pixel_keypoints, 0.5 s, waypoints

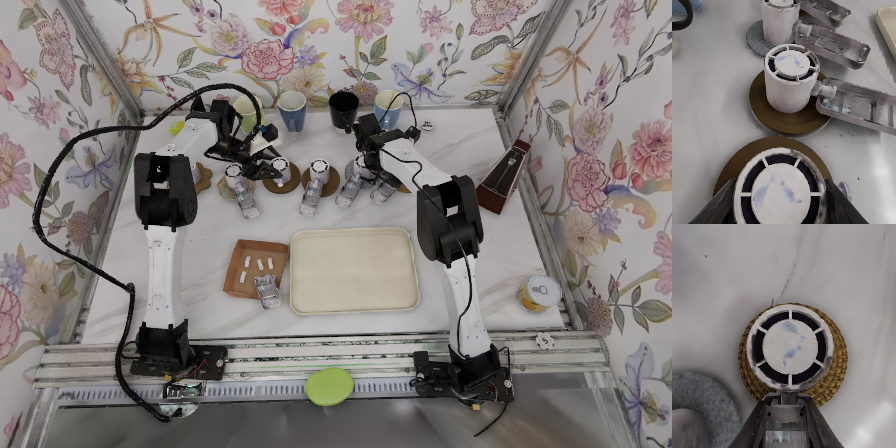R 163 -135 1031, 39 7 92, 73 58 -36, 27. L -157 -155 1037, 81 28 51, 7 83 -55, 54. Camera 878, 0 -50 -87

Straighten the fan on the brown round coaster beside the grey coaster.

R548412501551417503569435498 L401390500442428503442402497
